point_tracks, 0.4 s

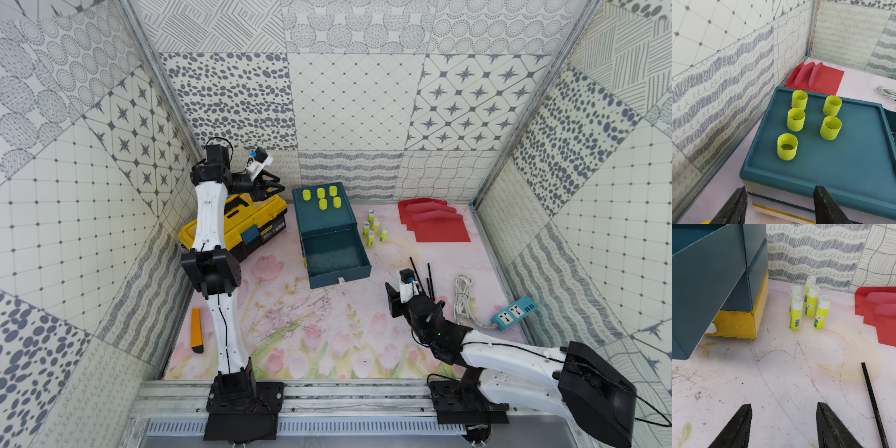R 178 182 827, -27 -48 84, 96 -24 17, 40. L -183 -126 864, 83 -7 55, 45 68 -59, 41. Camera 901, 0 -63 -77
0: (415.6, 314.2, 0.727)
1: (385.9, 287.1, 0.822)
2: (404.3, 281.5, 0.832)
10: (238.9, 183.4, 0.797)
11: (281.2, 189.9, 0.846)
12: (274.9, 178.4, 0.882)

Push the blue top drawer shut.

0: (400.4, 327.3, 0.693)
1: (374.3, 296.4, 0.792)
2: (394.0, 292.1, 0.799)
10: (238.9, 183.4, 0.797)
11: (281.2, 189.9, 0.846)
12: (274.9, 178.3, 0.882)
